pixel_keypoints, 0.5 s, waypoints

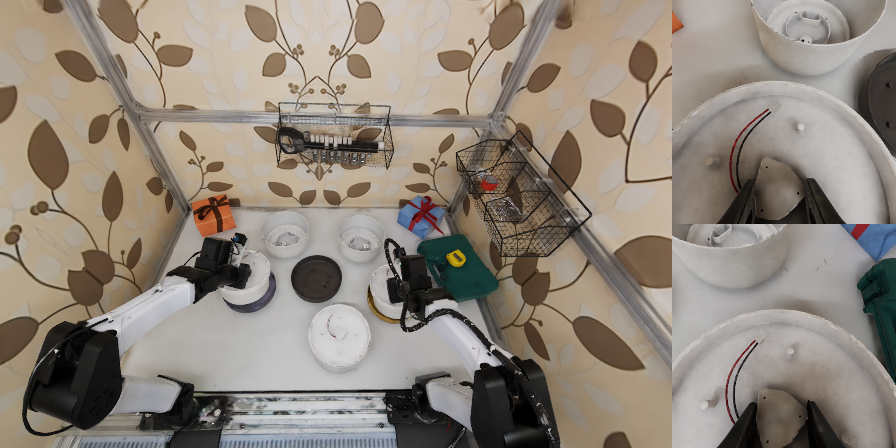R 194 184 854, -2 4 100, 99 -15 3, 35. L -287 146 855, 13 8 99, 97 21 -14, 36. Camera 863, 2 -66 -75

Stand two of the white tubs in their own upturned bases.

R569598520552584517563582517 L393576531418571529406566526
